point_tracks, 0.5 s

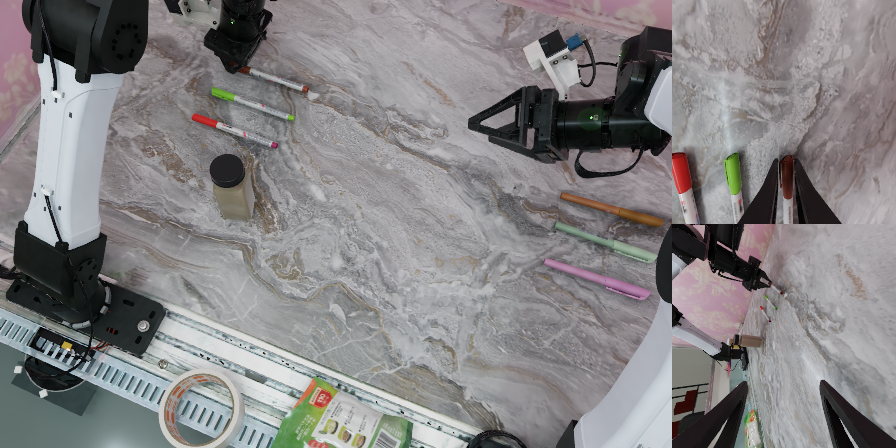R 196 -120 709, -83 -5 56, 55 10 83, 72. L -164 -258 888, -26 34 90, 38 -82 42, 14. Camera 703, 0 -44 -90
0: (590.8, 124.8, 0.642)
1: (476.7, 120.6, 0.671)
2: (500.1, 138.3, 0.747)
10: (241.8, 11.3, 0.779)
11: (238.6, 55.3, 0.895)
12: (228.9, 70.0, 0.881)

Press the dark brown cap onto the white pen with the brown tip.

0: (590.8, 124.9, 0.642)
1: (476.6, 120.6, 0.671)
2: (500.1, 138.3, 0.747)
10: (241.6, 11.2, 0.778)
11: (241.3, 49.9, 0.899)
12: (225.3, 74.4, 0.876)
